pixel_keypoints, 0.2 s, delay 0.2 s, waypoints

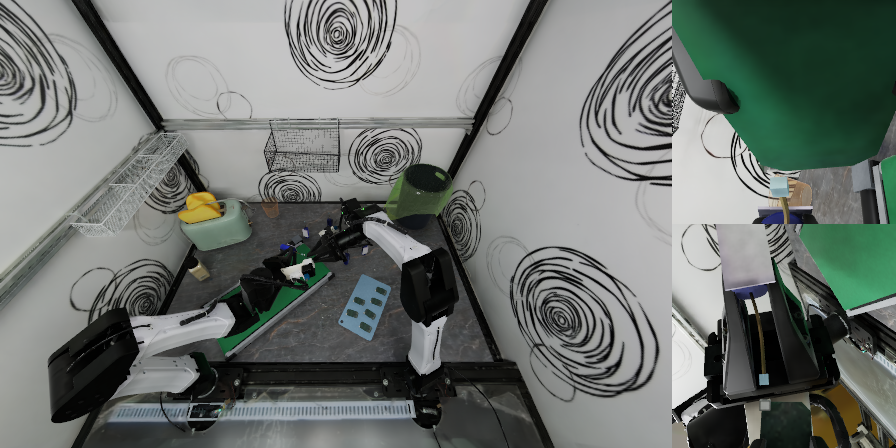R -69 99 659, -88 47 3, 43 80 42, 22. L -144 91 706, 28 -63 72, 31 77 55, 19. Camera 801, 0 -64 -77

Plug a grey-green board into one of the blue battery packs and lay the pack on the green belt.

R513519511477545506480552493 L438587498457545490455538505
